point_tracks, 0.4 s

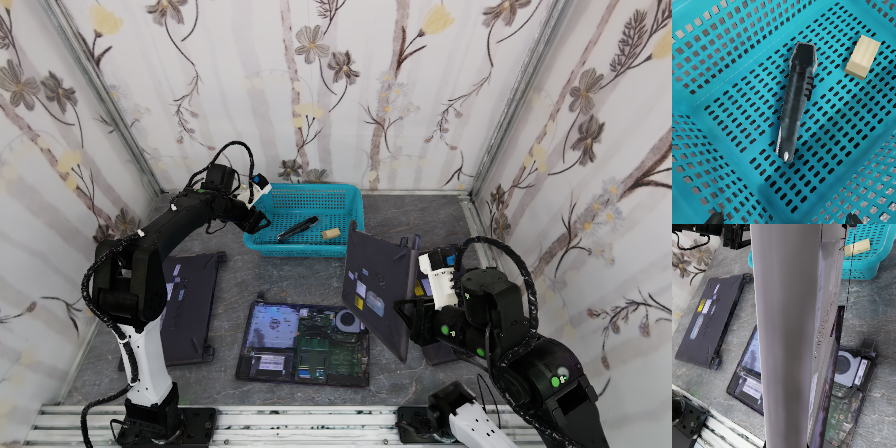R 120 149 606, -59 -9 80, 80 3 59, 9. L -218 -17 963, 45 15 88, 72 52 -45, 61. Camera 885, 1 -64 -77
0: (460.9, 328.9, 0.510)
1: (396.5, 307.2, 0.598)
2: (407.4, 305.4, 0.615)
10: (230.2, 210.3, 0.857)
11: (269.2, 225.3, 0.945)
12: (251.9, 211.0, 0.982)

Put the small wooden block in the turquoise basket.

0: (434.2, 316.7, 0.558)
1: (366.3, 307.8, 0.610)
2: (370.7, 307.5, 0.627)
10: (184.7, 205.9, 0.743)
11: (233.3, 208.6, 0.847)
12: (202.9, 194.1, 0.866)
